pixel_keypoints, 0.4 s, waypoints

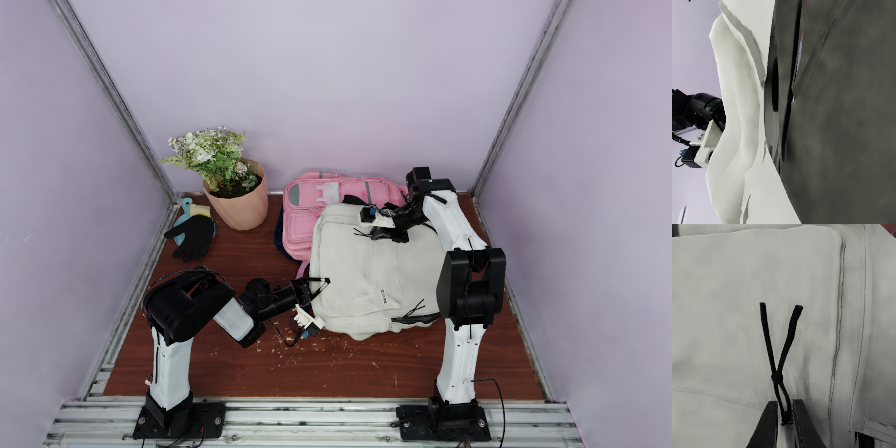R 108 30 889, -63 40 67, -7 -88 46, 8. L -32 162 863, 90 -32 29, -17 35 92, 29. Camera 876, -1 -64 -77

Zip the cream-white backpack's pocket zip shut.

R573489500540519506539509501 L447615501487594517491586483
